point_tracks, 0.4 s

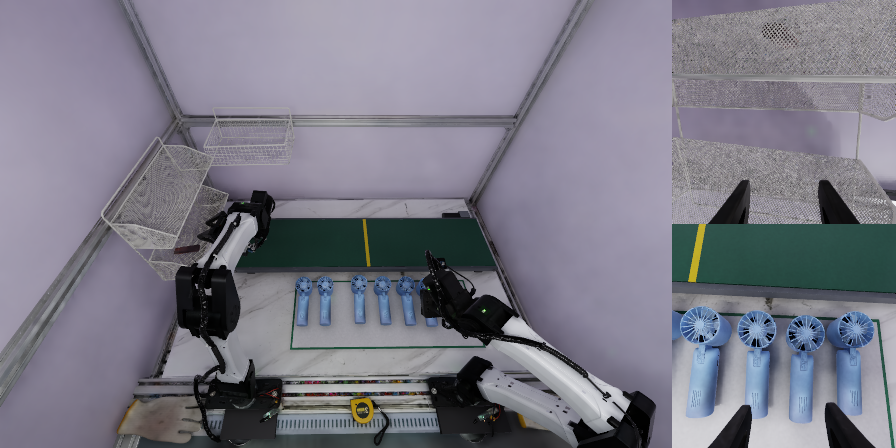R 273 206 786, 1 3 100, 100 -8 -1, 51. L -378 19 801, -95 5 29, -16 75 -65, 42. Camera 894, 1 -63 -78
0: (448.5, 307.6, 0.667)
1: (419.4, 297.1, 0.787)
2: (444.3, 295.3, 0.786)
10: (241.3, 228.4, 0.766)
11: (201.1, 238.8, 0.781)
12: (210.9, 222.6, 0.821)

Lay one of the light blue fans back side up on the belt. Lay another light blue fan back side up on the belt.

0: (438.8, 328.1, 0.687)
1: (411.8, 307.9, 0.806)
2: (435.9, 307.8, 0.805)
10: (244.5, 224.5, 0.739)
11: (202.0, 234.2, 0.752)
12: (211.6, 216.8, 0.789)
